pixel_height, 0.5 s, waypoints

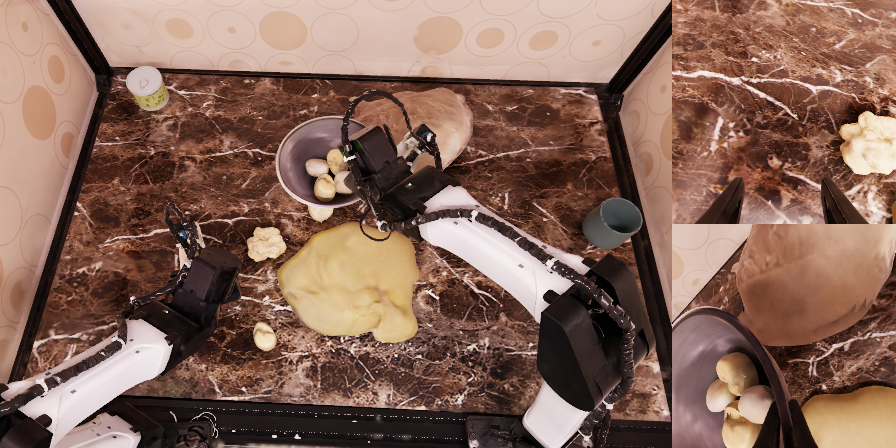R 66 719 416, -6 78 63, 77 44 -47, 8. L -220 809 286, -14 72 68, 96 -6 26, 56. Camera 866, 0 91 42, 100 0 0

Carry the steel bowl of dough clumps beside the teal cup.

R441179175501496503492 L258319068456476487499
